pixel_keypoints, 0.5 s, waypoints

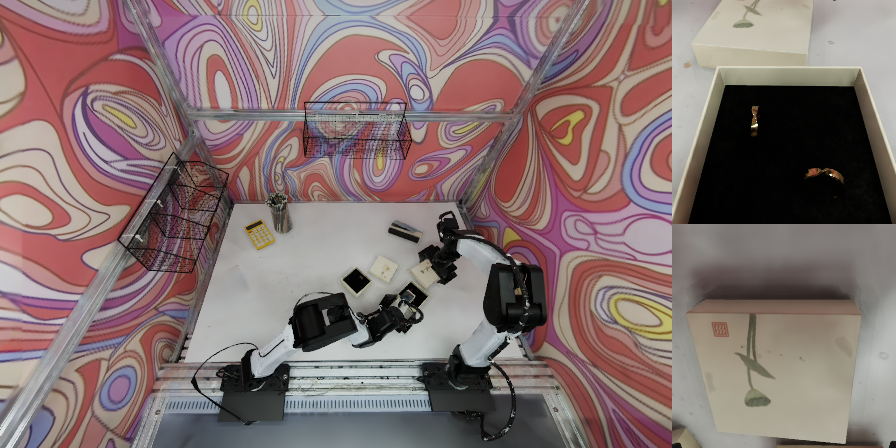R 355 174 938, -9 53 84, 52 74 -42, 91. L 250 298 911, 68 -21 71, 67 59 -46, 82. Camera 907, 0 -63 -78

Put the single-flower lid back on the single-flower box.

R609544497583543499605583500 L550645500578635503558608497
